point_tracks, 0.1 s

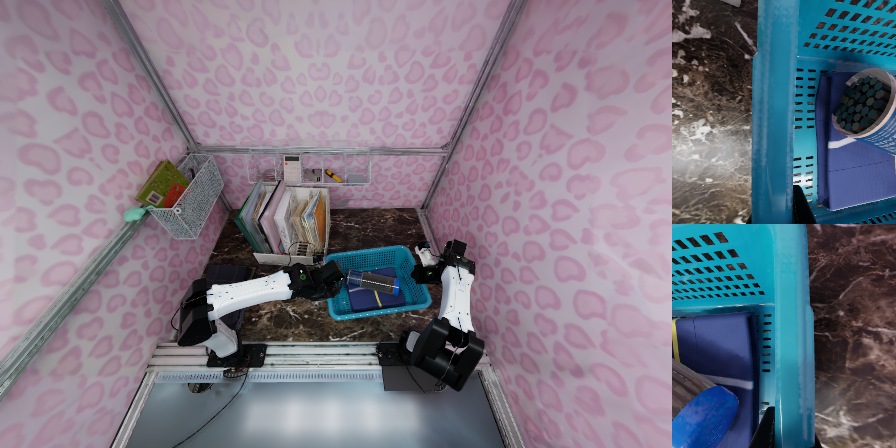R 302 196 792, -25 27 93, 97 6 24, 12. L -19 243 768, 29 33 90, 93 -33 -17, 12. Camera 884, -1 -64 -76
0: (436.7, 273.4, 0.681)
1: (411.1, 275.0, 0.788)
2: (418.4, 275.0, 0.796)
10: (319.3, 287.6, 0.660)
11: (334.9, 288.2, 0.765)
12: (327.0, 290.5, 0.771)

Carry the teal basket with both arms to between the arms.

0: (431.3, 277.4, 0.667)
1: (407.8, 276.3, 0.778)
2: (412.5, 276.3, 0.783)
10: (307.4, 288.1, 0.644)
11: (325.3, 288.2, 0.748)
12: (320.3, 289.7, 0.753)
